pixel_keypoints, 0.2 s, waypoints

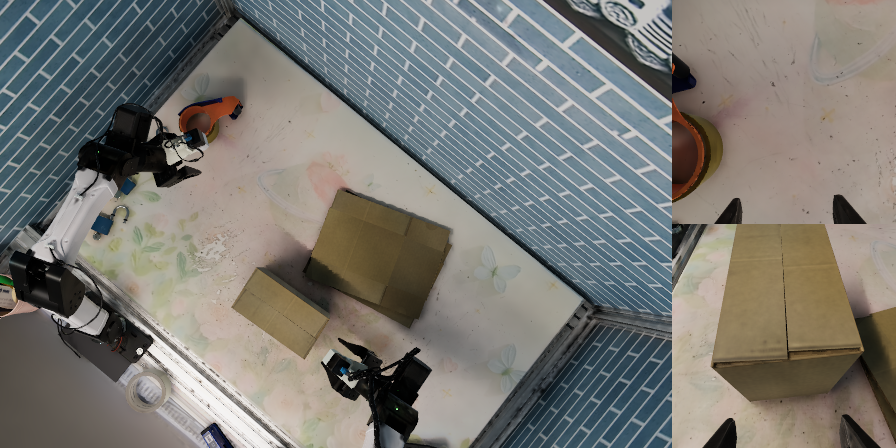R -2 283 1201, -68 -43 60, 59 -80 9, 56. L -323 -138 1236, 53 -4 85, 34 93 -17, 51. Camera 1355, 0 -8 -100

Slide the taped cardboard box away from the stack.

R536740510489712511506673511 L321434511368471501368420501
